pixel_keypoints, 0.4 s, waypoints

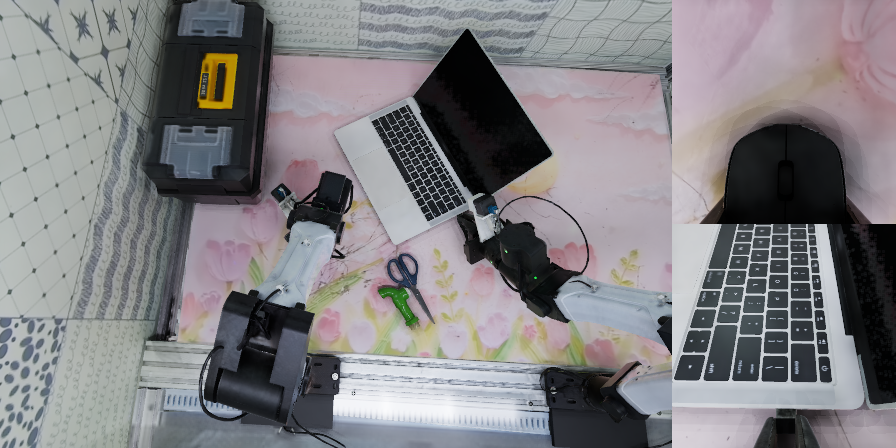R 283 -8 844, -36 -55 76, 89 -45 9, 13. L -58 21 837, -20 5 98, 73 -65 18, 57. Camera 836, 0 -24 -97

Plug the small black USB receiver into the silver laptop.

R663542503622494501630489500 L482513502486500501463530503
